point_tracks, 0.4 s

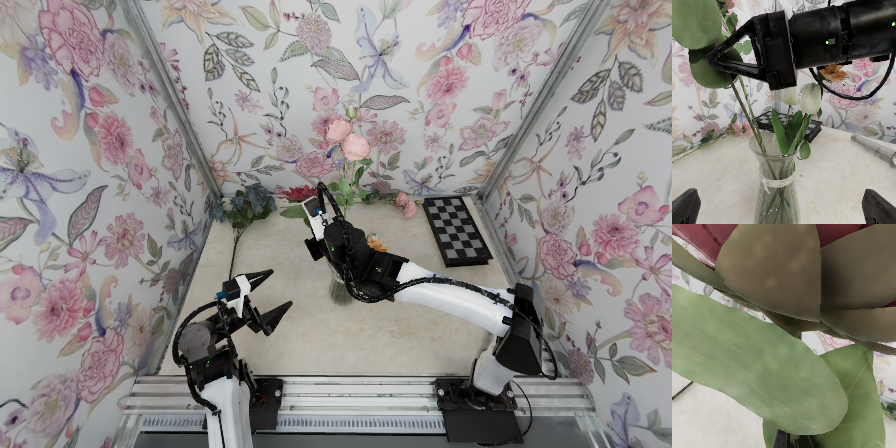R -55 -8 691, -48 -54 69, 85 -50 19, 4. L -136 150 651, 82 -50 28, 57 63 -53, 95. Camera 882, 0 -64 -77
0: (337.0, 250.4, 0.608)
1: (309.5, 223.1, 0.688)
2: (317.8, 218.3, 0.693)
10: (229.2, 320.0, 0.617)
11: (289.0, 308.5, 0.620)
12: (266.4, 271.3, 0.681)

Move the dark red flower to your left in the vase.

0: (342.0, 254.2, 0.611)
1: (314.1, 225.5, 0.690)
2: (321.2, 221.6, 0.694)
10: (229.3, 320.1, 0.617)
11: (289.1, 308.6, 0.620)
12: (266.4, 271.3, 0.681)
